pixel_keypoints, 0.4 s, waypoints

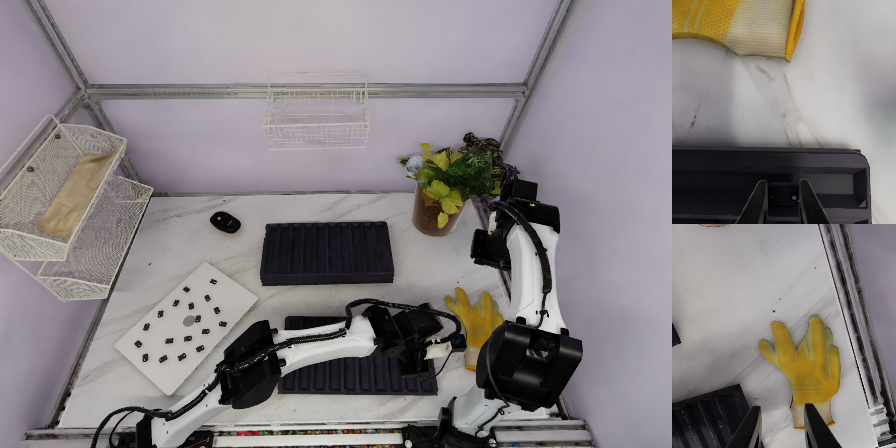R 344 84 827, 8 39 92, 96 22 -18, 27. L 211 322 848, 52 54 66, -1 78 -62, 17. Camera 905, 0 -63 -77

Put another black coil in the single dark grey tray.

R667528500639552499658558501 L567685517586716522585702510
